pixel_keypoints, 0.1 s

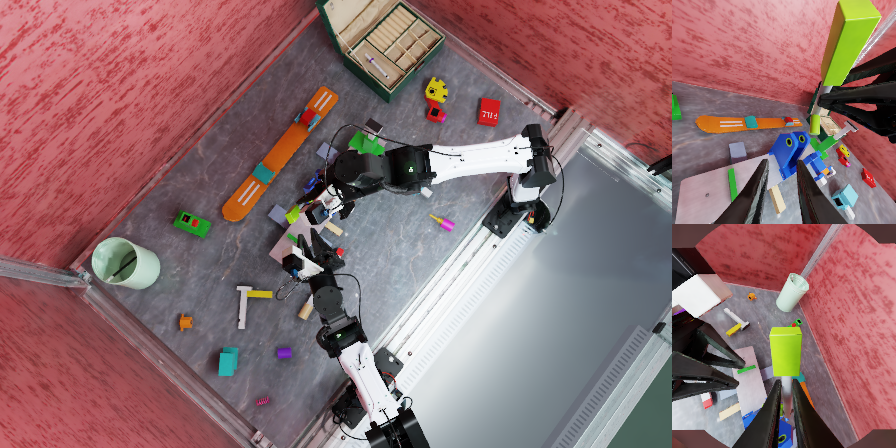R -65 -42 1080, -83 27 49, -45 -84 -30, 9. L -61 28 1140, -31 -89 33, 81 -43 -40, 26. Camera 1323, 0 -20 -98

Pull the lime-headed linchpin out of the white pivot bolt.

R516444507471477507467465510 L492593502487508489467521494
